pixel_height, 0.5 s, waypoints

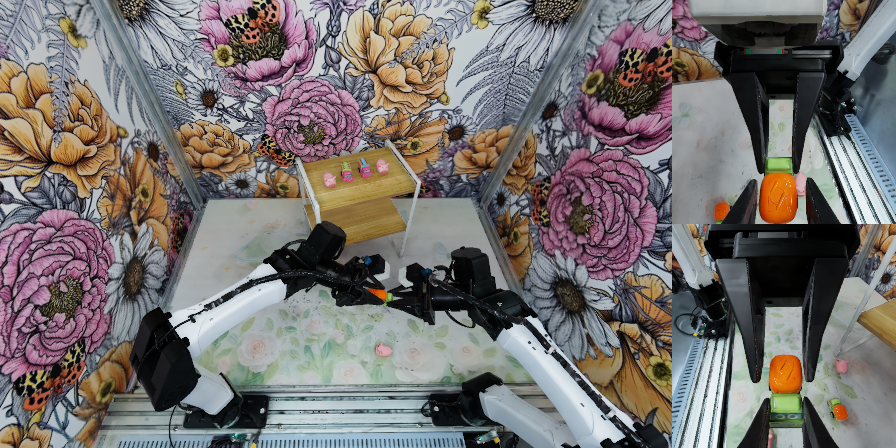R 137 642 315, -90 41 16, 18 0 98, 24. L 102 626 319, 87 47 -14, -17 1 -99, 31. Camera 893, 1 77 64, 100 -1 0

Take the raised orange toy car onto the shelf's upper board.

R394299251500499500495 L378294266499500501513
